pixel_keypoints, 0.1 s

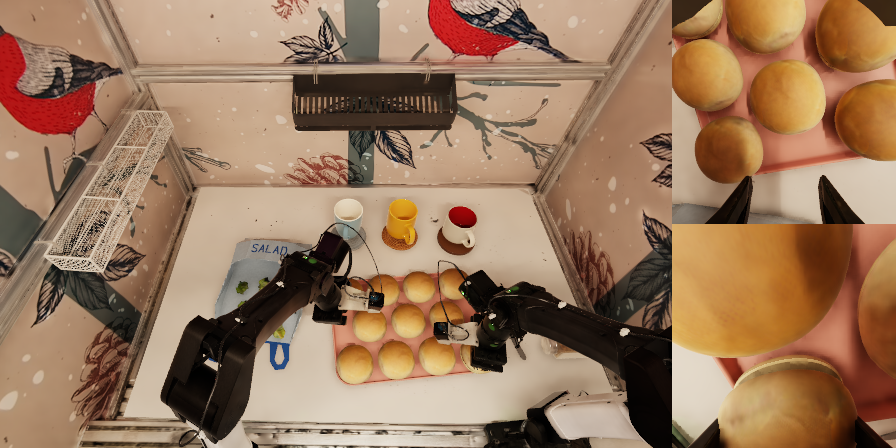R 331 298 850, 3 64 77, 21 -76 62, 69. L 16 202 850, 33 51 80, -15 86 -49, 49. Camera 897, -1 -61 -79

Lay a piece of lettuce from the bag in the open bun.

R656656502641722498640652511 L468596491482650490489607492
